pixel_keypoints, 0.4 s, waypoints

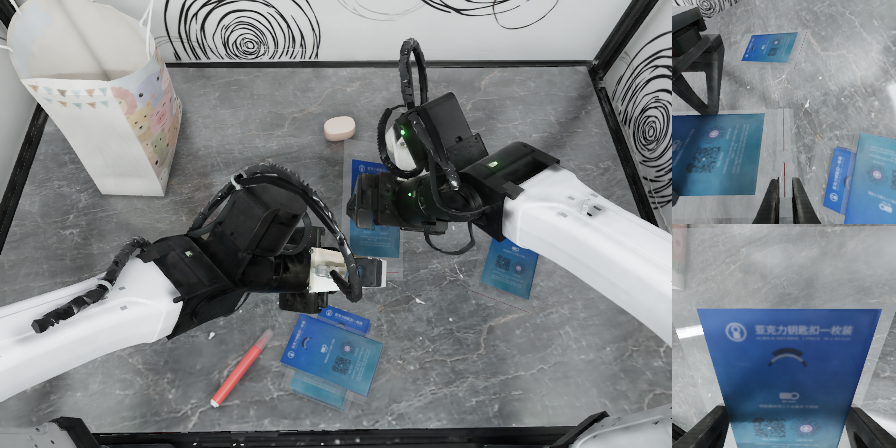R 61 -18 659, -43 11 90, 90 9 42, 79. L 15 63 626, 71 10 70, -4 99 -10, 9. Camera 721, 1 -47 -88

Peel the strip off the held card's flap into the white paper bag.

R594463499516477505568485496 L422571432519590385520564383
